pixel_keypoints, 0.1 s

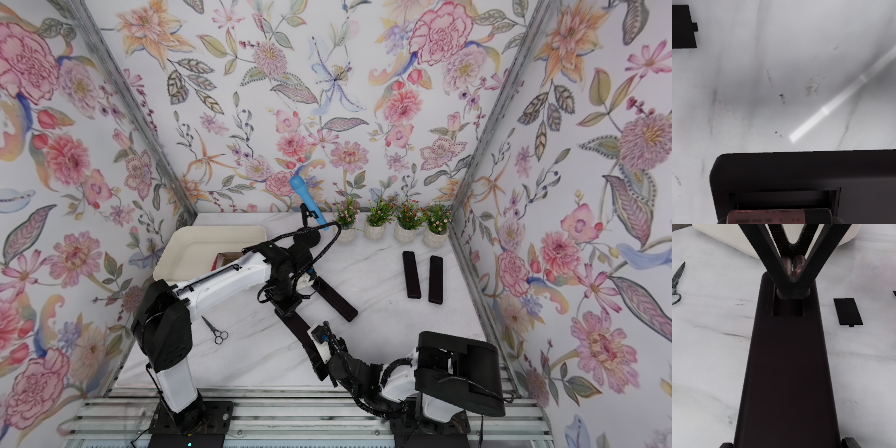R -67 333 764, -67 -26 69, 71 -50 50, 47. L -149 248 800, -1 70 71, 70 51 -49, 44. Camera 870, 0 -68 -73

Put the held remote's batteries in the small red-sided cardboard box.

R506715503475680519480672489 L430570494444610506432595495
